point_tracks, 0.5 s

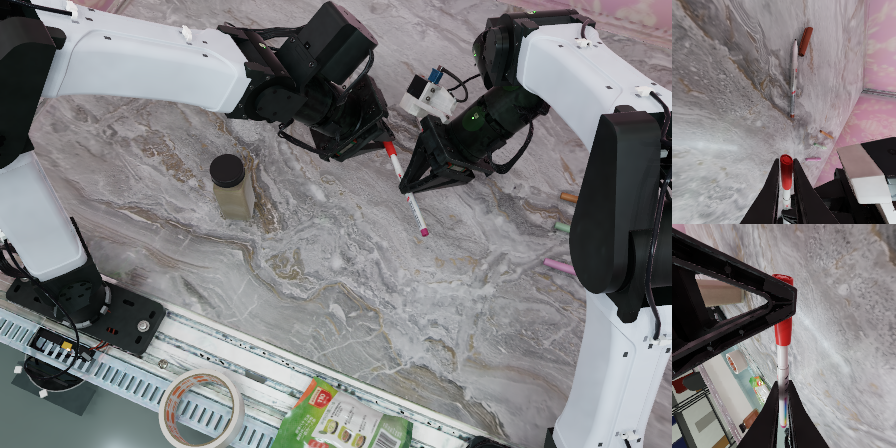R 95 -50 709, -62 51 59, 73 9 68, 9. L 63 -115 742, 62 17 77, 73 -49 -48, 12. Camera 703, 0 -44 -90
0: (483.8, 126.8, 0.638)
1: (403.5, 183.2, 0.699)
2: (417.7, 186.4, 0.718)
10: (326.5, 108.3, 0.650)
11: (392.4, 131.1, 0.734)
12: (374.3, 144.4, 0.749)

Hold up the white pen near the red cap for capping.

0: (481.2, 118.8, 0.642)
1: (403.0, 174.4, 0.707)
2: (412.8, 176.5, 0.720)
10: (328.6, 115.2, 0.646)
11: (391.3, 142.2, 0.732)
12: (379.7, 150.5, 0.742)
